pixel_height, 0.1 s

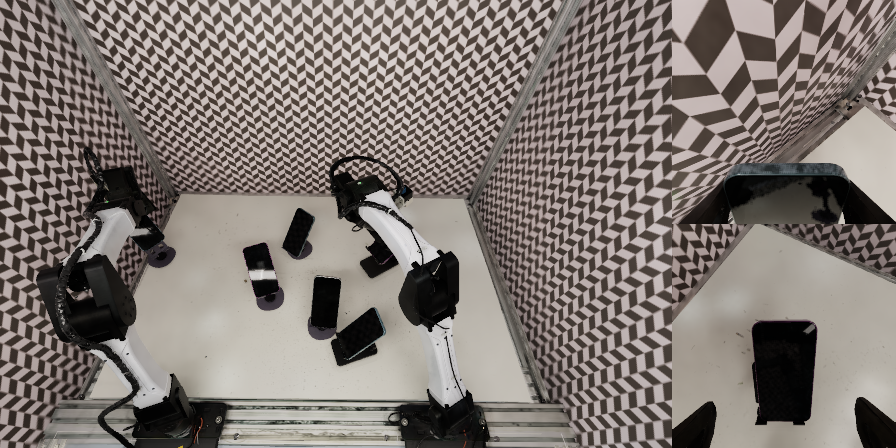R 155 667 530, 57 75 34, 51 1 -86, 97. L -586 663 577, -61 61 50, 64 0 77, 71. Camera 869, 1 78 63, 100 -1 0

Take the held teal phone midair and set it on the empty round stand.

R390227203500500500501 L128214189500500500489
